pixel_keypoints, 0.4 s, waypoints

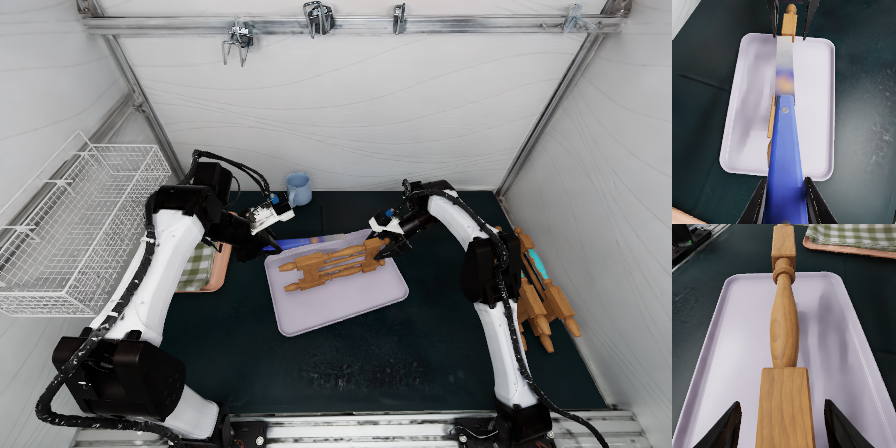R 106 67 837, -80 54 24, -31 -73 61, 58. L -137 47 667, 56 32 76, 41 70 -59, 26. Camera 795, 0 -64 -77

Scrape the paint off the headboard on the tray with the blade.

R576498490543550481532513488 L394507498441540503437522494
